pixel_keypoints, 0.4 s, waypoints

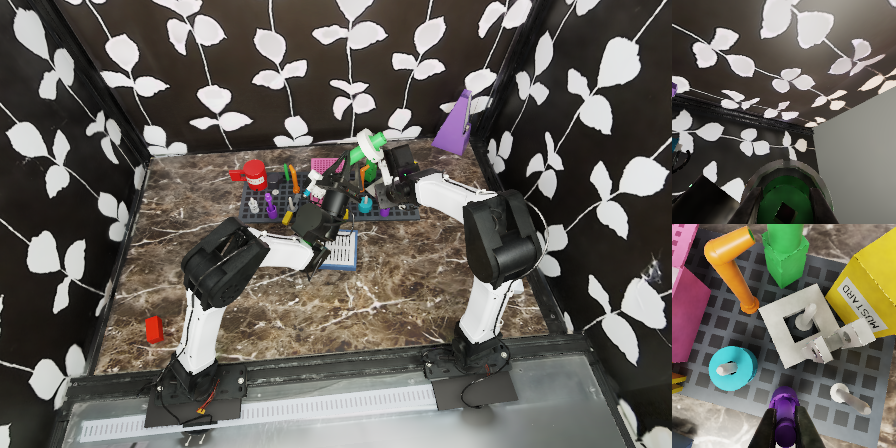R 145 -79 994, -13 2 99, 97 -22 13, 11. L 33 -149 807, 33 -94 11, -61 -30 -73, 28. Camera 880, -1 -55 -84

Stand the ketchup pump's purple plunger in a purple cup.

R566462498548462497554460496 L497476501511400513516406488
